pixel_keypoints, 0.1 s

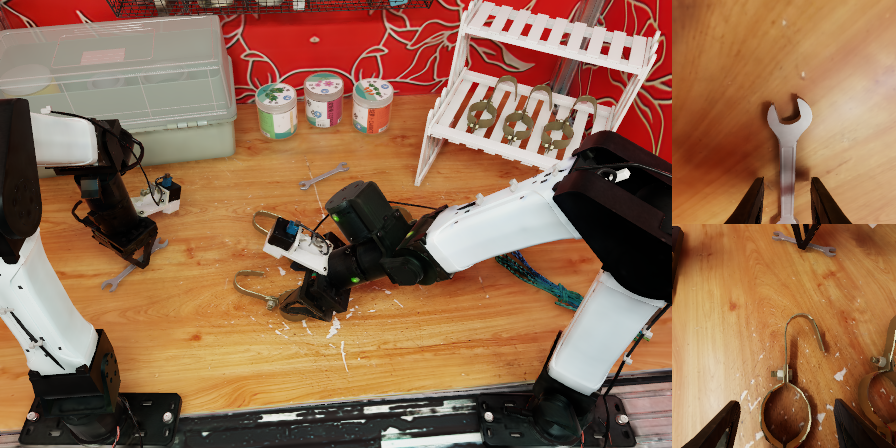R -63 93 770, -75 32 58, 17 -75 64, 68. L -336 54 861, -1 66 75, 82 43 -37, 33. Camera 708, 1 -65 -76

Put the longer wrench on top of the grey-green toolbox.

R520570520453642517465567520 L278476500313560499290537501
